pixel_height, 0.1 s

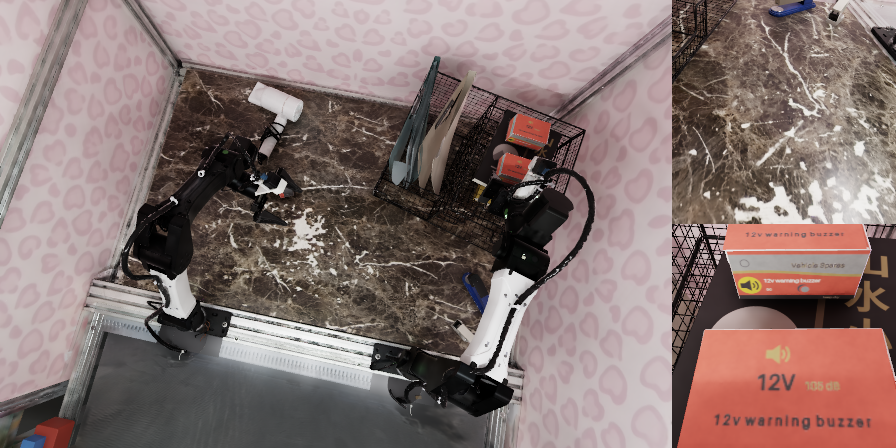R 401 802 233, 25 60 76, 95 0 -31, 96. L -123 942 216, 87 31 -39, -34 -19 -92, 96. Camera 1068, 0 98 18, 100 0 0

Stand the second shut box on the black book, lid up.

R516195294502500500501 L290206126500500500501
